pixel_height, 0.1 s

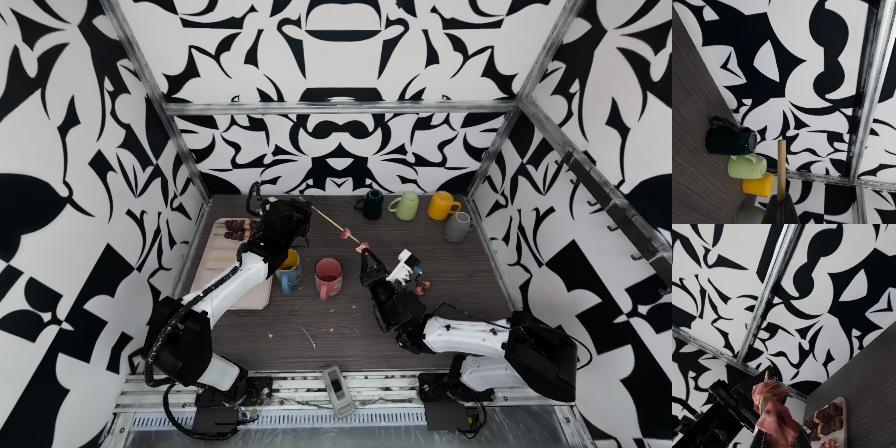R 89 640 408, -32 -15 94, 40 87 28, 17. L -77 630 572, 31 26 91, 18 -96 21, 3. Camera 909, 1 78 62, 100 -1 0

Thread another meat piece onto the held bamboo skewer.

R367251281502500503497 L308204280500500500497
